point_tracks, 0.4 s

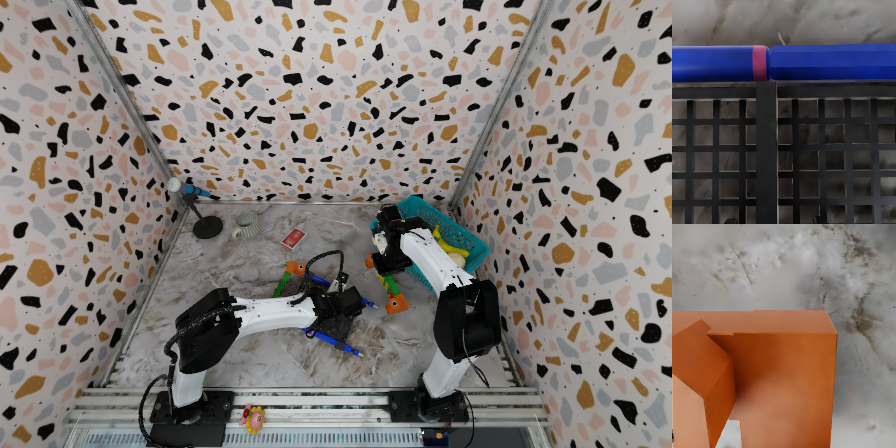R 154 147 868, -4 55 84, 95 -23 19, 16. L -29 253 877, -3 13 99, 91 42 -2, 32. Camera 889, 1 -64 -76
0: (394.9, 254.0, 0.767)
1: (381.0, 273.5, 0.864)
2: (391.9, 270.4, 0.871)
10: (326.7, 313.0, 0.758)
11: (334.3, 309.7, 0.876)
12: (318.9, 302.3, 0.878)

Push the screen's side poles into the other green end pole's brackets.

0: (394.9, 254.0, 0.768)
1: (383.3, 272.8, 0.866)
2: (389.6, 271.1, 0.870)
10: (325.9, 312.1, 0.760)
11: (331.6, 308.3, 0.879)
12: (319.8, 302.7, 0.880)
